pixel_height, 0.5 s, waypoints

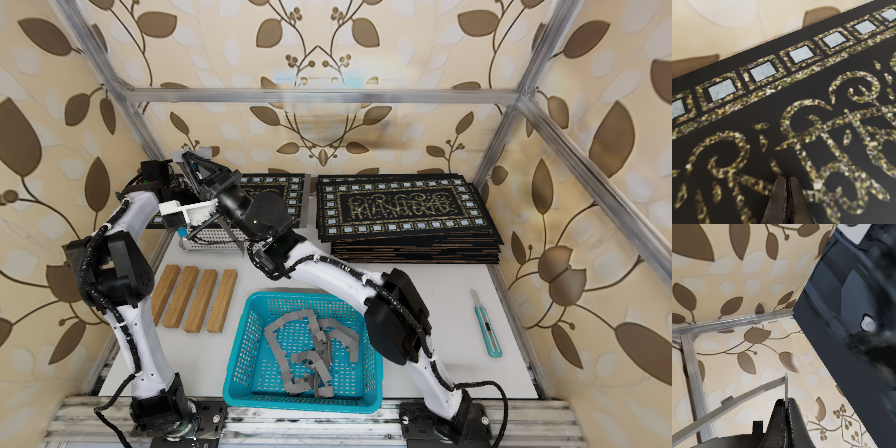R -268 314 412, -68 -56 47, 46 -83 -32, 1. L -412 643 637, 38 67 64, 87 -1 -50, 0. Camera 798, 0 77 64, 100 1 0

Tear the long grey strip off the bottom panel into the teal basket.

R191158490501500502499 L210202144497498501500
